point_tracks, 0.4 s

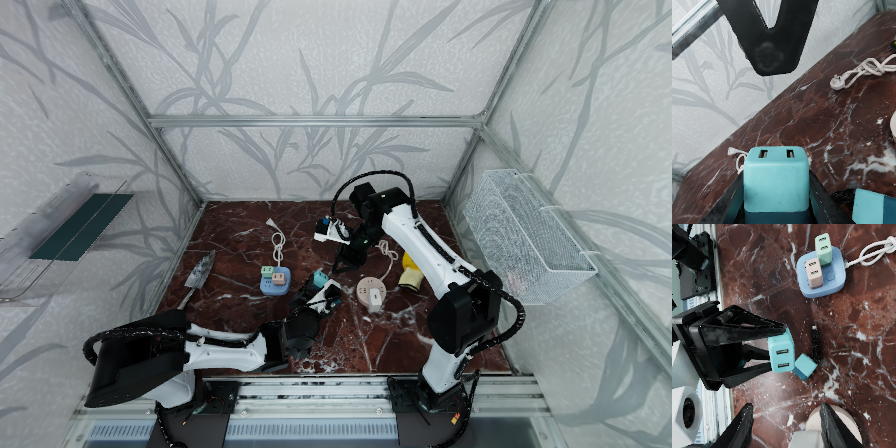R 4 107 647, -56 64 53, 15 -54 82, 48. L -54 168 681, 18 -66 73, 78 55 30, 40. Camera 797, 0 -64 -77
0: (365.3, 236.3, 0.584)
1: (335.6, 271.9, 0.619)
2: (339.4, 254.9, 0.676)
10: (306.1, 322.5, 0.593)
11: (325.5, 287.2, 0.690)
12: (308.8, 277.4, 0.672)

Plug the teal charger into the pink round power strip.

0: (364.4, 234.0, 0.583)
1: (334.0, 270.5, 0.612)
2: (336.3, 253.1, 0.670)
10: (306.1, 318.7, 0.587)
11: (323.8, 278.8, 0.668)
12: (318.1, 275.3, 0.662)
